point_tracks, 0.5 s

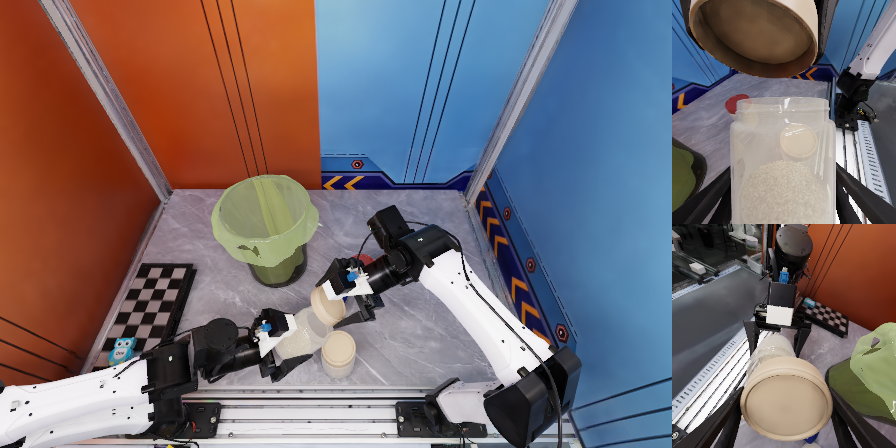R -10 155 623, -82 52 24, -40 -83 39, 83. L -77 238 669, 86 -7 51, 37 77 -52, 83. Camera 868, 0 -64 -77
0: (383.1, 273.8, 0.593)
1: (341.5, 328.0, 0.603)
2: (320.7, 279.6, 0.643)
10: (242.2, 352.2, 0.607)
11: (307.5, 361.0, 0.642)
12: (292.2, 314.2, 0.696)

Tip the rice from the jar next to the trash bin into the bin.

0: (383.6, 278.4, 0.598)
1: (343.3, 332.6, 0.602)
2: (323.9, 290.0, 0.647)
10: (242.2, 352.3, 0.607)
11: (306.7, 358.6, 0.644)
12: (293.0, 316.5, 0.693)
